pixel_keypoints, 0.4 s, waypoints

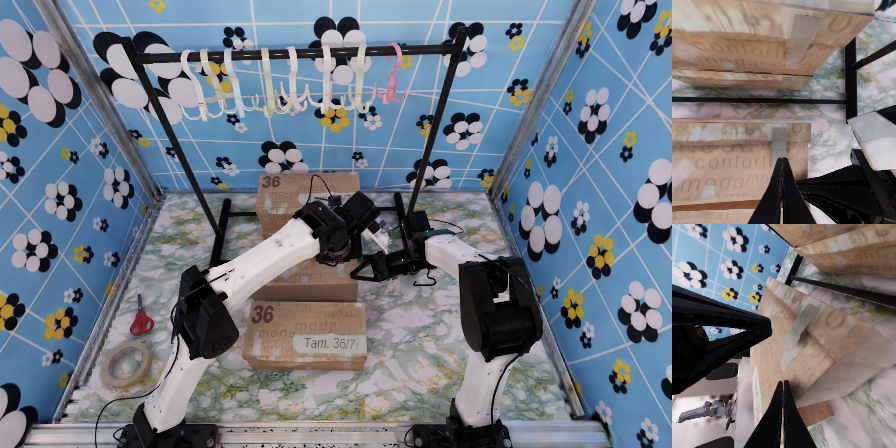R 48 123 861, -91 29 28, 34 16 93, 0. L 11 66 859, 8 21 97, 99 -10 -6, 0. Camera 879, -1 -64 -77

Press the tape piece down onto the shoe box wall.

R567559504520579512522578511 L502537521509548519501548518
